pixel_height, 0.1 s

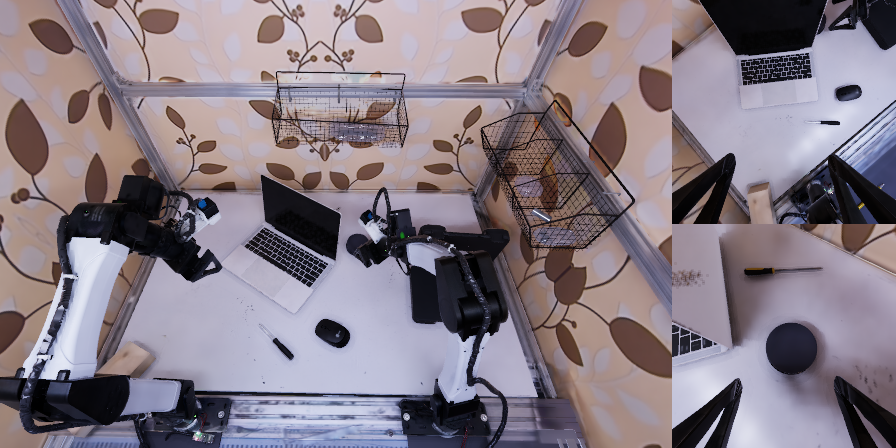R 94 825 583, -47 72 51, 76 3 65, 92. L -299 595 398, 30 89 34, 75 -1 -66, 93. Camera 888, -1 77 63, 100 1 0

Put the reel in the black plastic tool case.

R368243069507505502501 L203255293500500500500
